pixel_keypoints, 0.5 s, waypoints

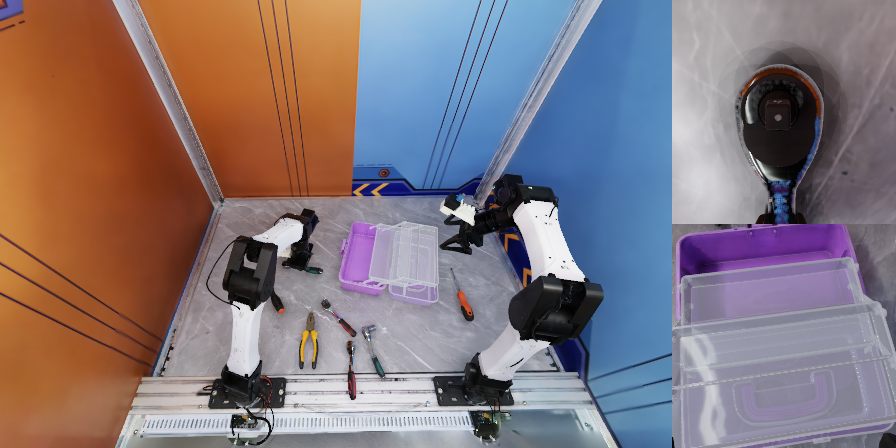R 319 29 791, -63 29 72, 37 -70 61, 93. L -128 154 996, -8 62 78, 25 -74 62, 11. Camera 873, -1 -65 -76

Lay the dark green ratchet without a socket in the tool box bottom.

R653496500608535503612495497 L463516424465542431461548439
